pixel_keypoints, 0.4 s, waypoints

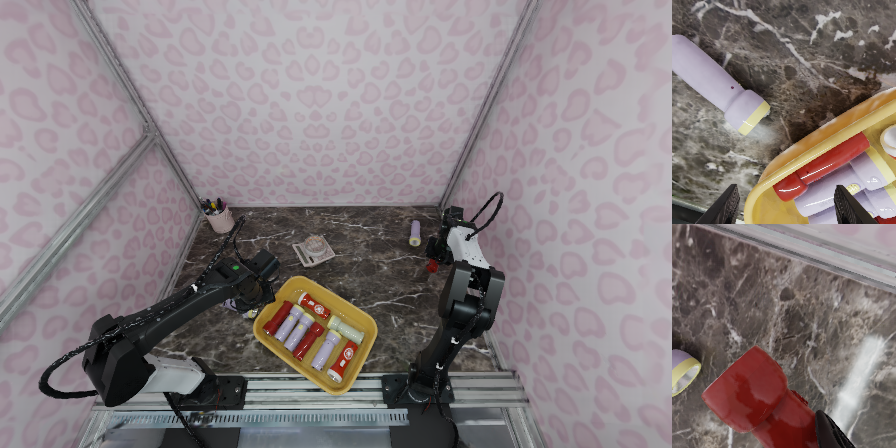R 365 125 928, 9 45 89, 89 36 -28, 36. L -243 245 799, -7 50 87, 92 -30 25, 61. Camera 898, 0 -63 -77

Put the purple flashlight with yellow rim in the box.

R613529476601543476607548486 L397584538411589543394624502
